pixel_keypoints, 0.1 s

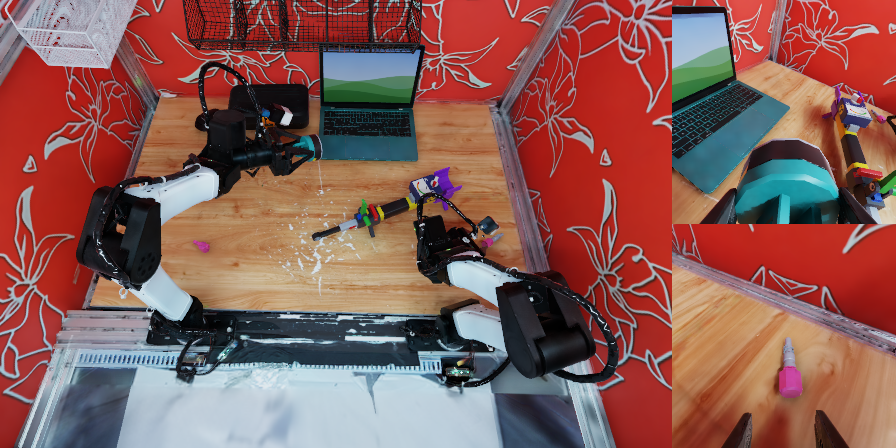R 355 47 892, 77 -20 60, 50 77 -39, 38. L -79 -182 846, 88 -23 42, 46 68 -57, 62. Camera 869, 1 -46 -89

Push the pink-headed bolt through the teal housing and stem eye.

R614549510637519503649543505 L418397500473399504461374496
